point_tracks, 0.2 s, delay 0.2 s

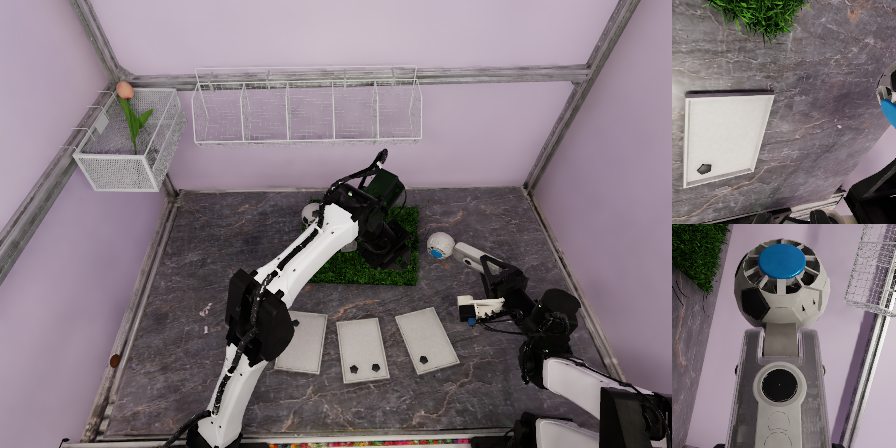R 334 95 845, -36 -66 66, -24 -62 -75, 47. L 144 84 831, 54 53 66, 74 -67 -6, 18. Camera 878, -1 -64 -77
0: (522.6, 310.0, 0.766)
1: (484.6, 274.3, 0.870)
2: (486.4, 258.3, 0.820)
10: (375.9, 234.5, 0.752)
11: (407.8, 256.7, 0.830)
12: (395.0, 268.0, 0.832)

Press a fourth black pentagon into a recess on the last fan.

0: (522.6, 310.1, 0.766)
1: (485.2, 269.2, 0.853)
2: (485.8, 264.0, 0.837)
10: (388.0, 218.8, 0.750)
11: (421.4, 232.5, 0.832)
12: (415.2, 245.5, 0.830)
